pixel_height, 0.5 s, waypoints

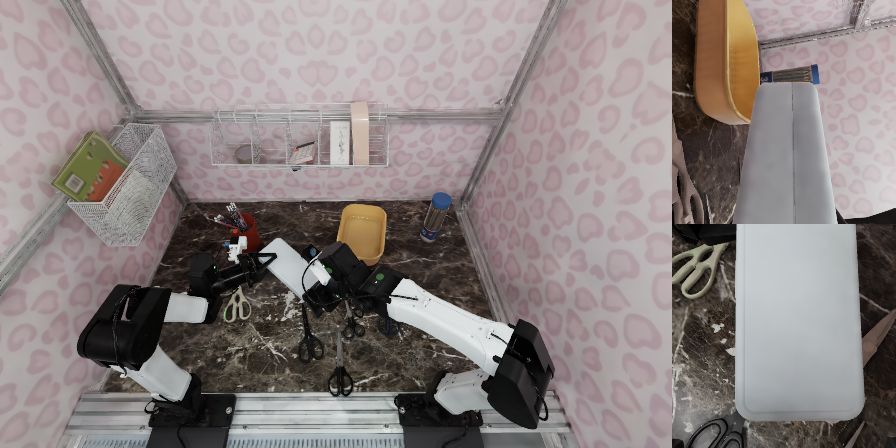R -48 681 358, -51 76 40, 66 5 75, 88. L -190 719 465, 85 8 52, 15 -98 -10, 29. Camera 885, -1 77 64, 100 1 0

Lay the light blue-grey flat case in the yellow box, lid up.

R320288191493496484501 L273263161501502500471
